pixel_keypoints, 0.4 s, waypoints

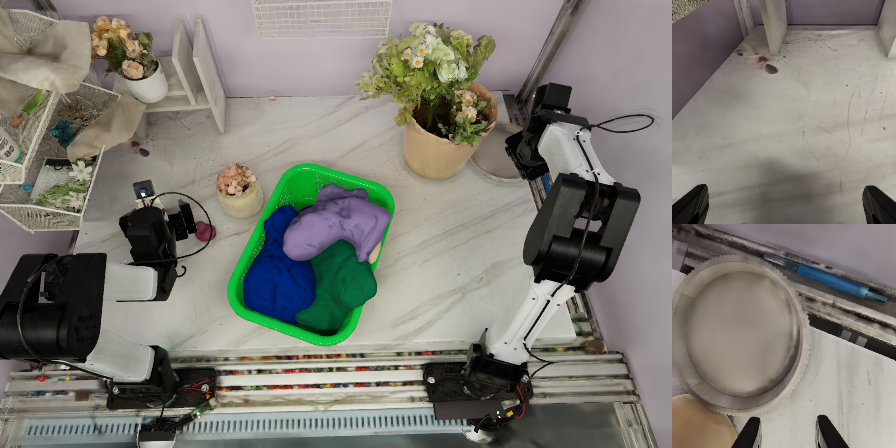R 424 -138 919, 27 9 96, 42 88 -20, 34. L -392 -33 904, -34 -57 75, 94 -23 26, 91. Camera 859, 0 -47 -88

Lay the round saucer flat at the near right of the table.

R700400526683404523693439523
